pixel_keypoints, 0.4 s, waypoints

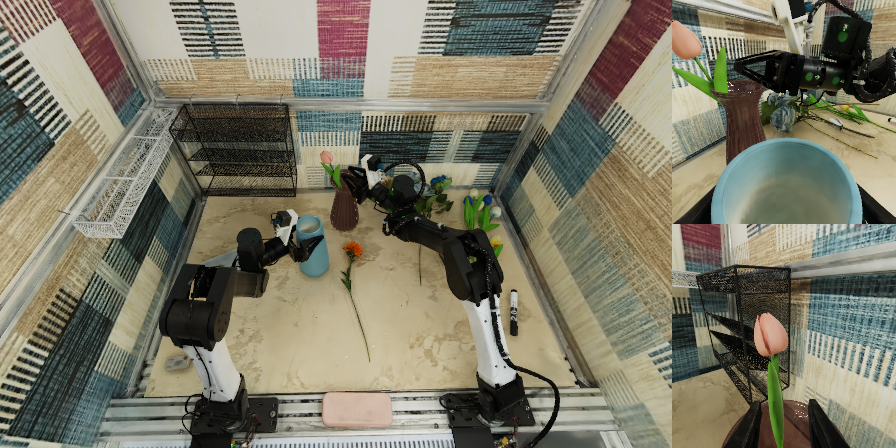R 37 -152 935, -77 -58 27, 63 -62 46, 34. L -69 15 878, 81 -46 36, 58 63 -52, 77. Camera 884, 0 -62 -78

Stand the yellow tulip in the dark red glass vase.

R579460414538432426552416434 L438539500481517513470499488
